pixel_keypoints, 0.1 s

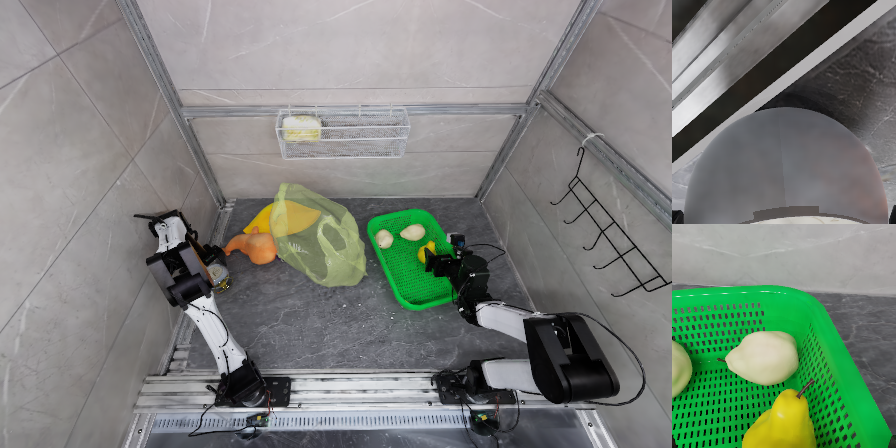R 344 85 892, -10 -56 82, 99 -9 6, 93. L -428 170 942, 26 71 66, 64 -64 44, 93. Camera 883, 0 -64 -77

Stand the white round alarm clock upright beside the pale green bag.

L360544515393560512366594513
